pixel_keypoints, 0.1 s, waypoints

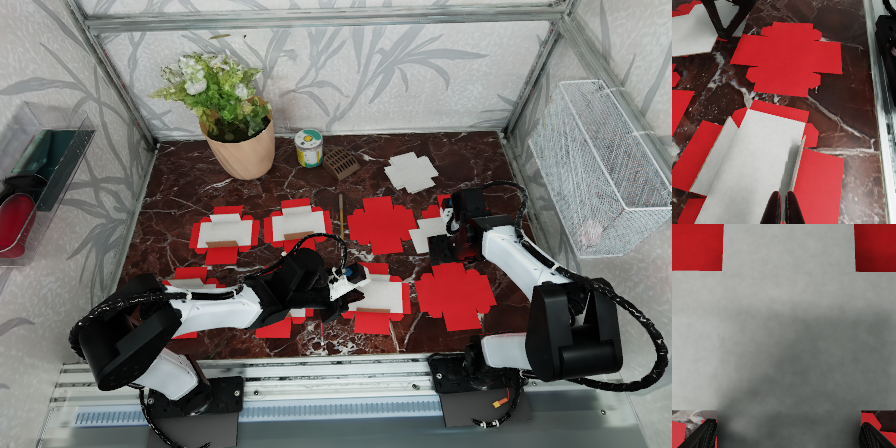R 274 70 934, -3 23 97, 99 -11 5, 79. L 49 160 850, 83 14 55, 22 82 -54, 2. Camera 903, -2 -54 -84

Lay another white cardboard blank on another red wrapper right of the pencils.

R644580444604587452642580452 L476605500523612502521603498
